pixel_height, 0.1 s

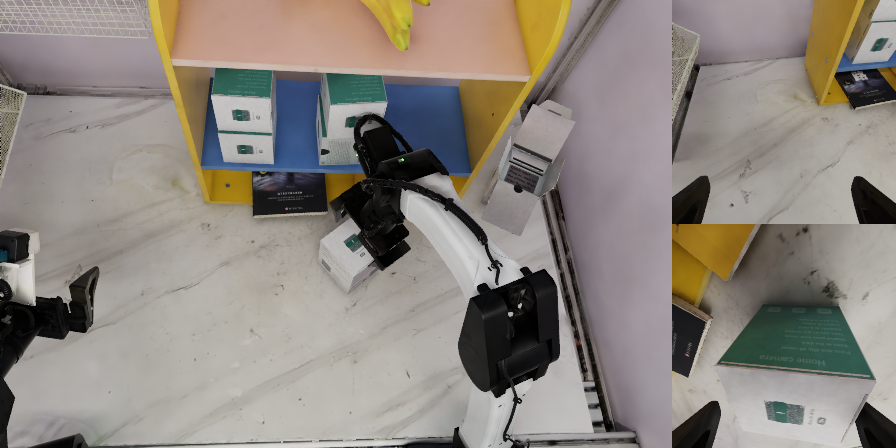R 106 840 369, -21 98 2, 62 15 -77, 93. L -327 707 251, 11 48 87, 99 0 -13, 94. Camera 950, 7 90 43, 100 -8 0

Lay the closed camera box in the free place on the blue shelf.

R356247087489499490501 L056270244500500500501
